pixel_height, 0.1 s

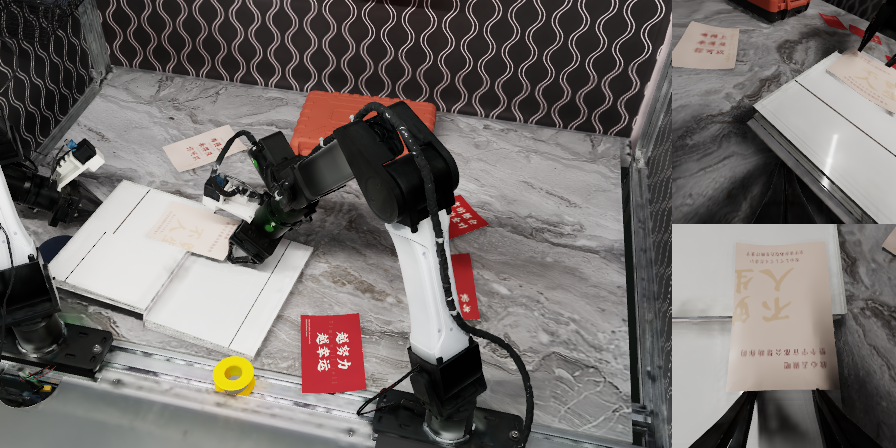R -160 899 877, -57 80 20, 35 1 94, 56. L -415 914 977, 81 56 17, 33 -20 -92, 0. Camera 938, 0 70 72, 100 0 0

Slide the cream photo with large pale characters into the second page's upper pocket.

R238245039500500499499 L104212024500500500500
